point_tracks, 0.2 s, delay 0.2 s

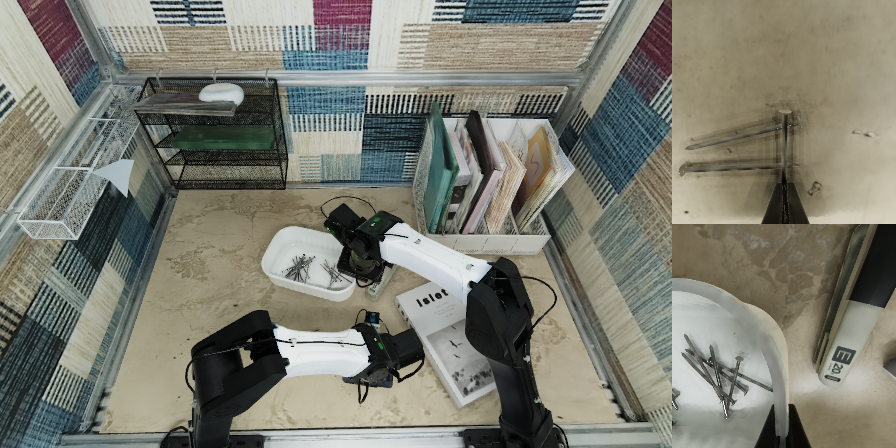R 54 118 912, -4 39 92, 94 33 -10, 5. L 69 332 850, 3 42 91, 99 11 -8, 2. Camera 886, 0 -62 -78
0: (363.9, 257.4, 0.801)
1: (353.6, 270.9, 0.913)
2: (363.2, 274.4, 0.911)
10: (369.2, 367.1, 0.741)
11: (371.2, 371.4, 0.849)
12: (361.5, 370.0, 0.851)

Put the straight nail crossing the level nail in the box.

0: (364.0, 257.4, 0.801)
1: (354.5, 271.2, 0.913)
2: (362.2, 274.1, 0.911)
10: (369.2, 362.7, 0.724)
11: (370.4, 368.1, 0.832)
12: (361.4, 366.9, 0.834)
